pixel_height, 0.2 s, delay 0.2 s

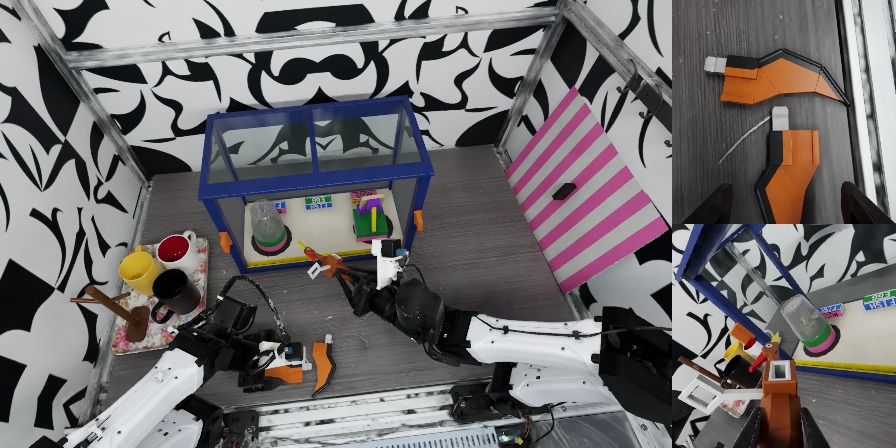R -2 672 332, -73 17 66, 61 60 51, 25. L -143 835 192, 52 85 4, 3 3 -100, 68. Camera 889, -2 83 56, 100 3 0

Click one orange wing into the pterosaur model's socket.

R344273217500500500475 L280368052497500500499
